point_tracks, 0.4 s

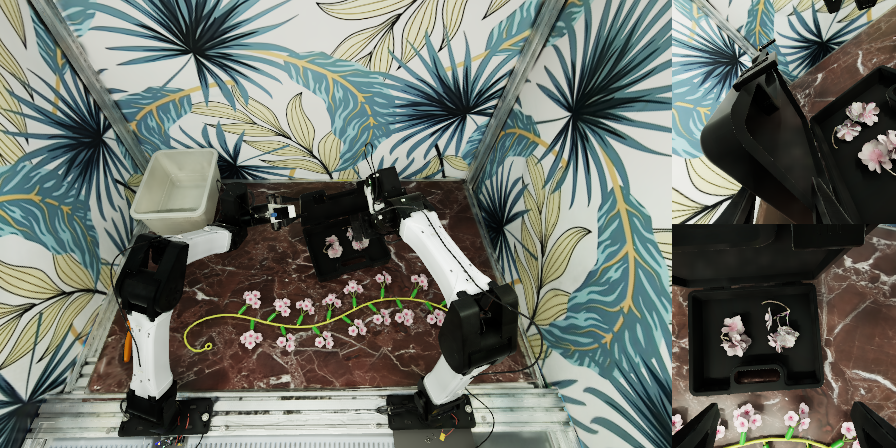R 99 6 853, -13 13 98, 97 -19 15, 93. L -100 -48 926, 93 -19 32, 16 98 13, 40. Camera 880, 1 -60 -80
0: (386.7, 219.9, 0.735)
1: (353.1, 230.6, 0.845)
2: (394.2, 222.3, 0.862)
10: (258.7, 215.0, 0.887)
11: (302.8, 217.5, 0.930)
12: (299.1, 196.9, 0.922)

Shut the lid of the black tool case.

0: (386.5, 219.9, 0.735)
1: (352.9, 230.6, 0.845)
2: (394.2, 222.3, 0.862)
10: (259.8, 223.8, 0.908)
11: (301.6, 224.6, 0.962)
12: (298.0, 205.3, 0.952)
